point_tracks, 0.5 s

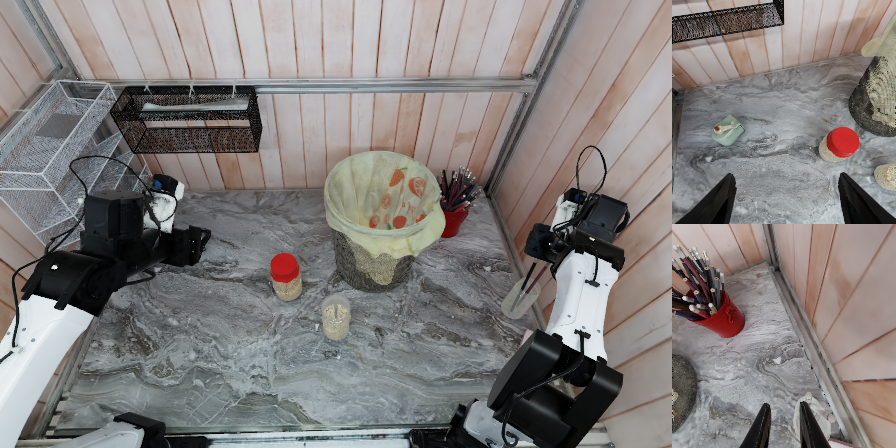R 442 39 798, 17 -6 98, 94 33 -14, 23. L -284 14 706, 19 -23 95, 97 18 -15, 75. Camera 885, -1 -64 -77
0: (565.5, 249.2, 0.680)
1: (530.8, 238.6, 0.801)
2: (551.1, 245.2, 0.795)
10: (143.9, 249.7, 0.591)
11: (210.0, 235.8, 0.699)
12: (164.8, 226.6, 0.713)

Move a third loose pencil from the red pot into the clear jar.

0: (537.3, 226.5, 0.809)
1: (490.1, 209.3, 0.904)
2: (502.7, 207.4, 0.918)
10: (144.0, 249.7, 0.591)
11: (210.0, 235.9, 0.699)
12: (164.8, 226.6, 0.713)
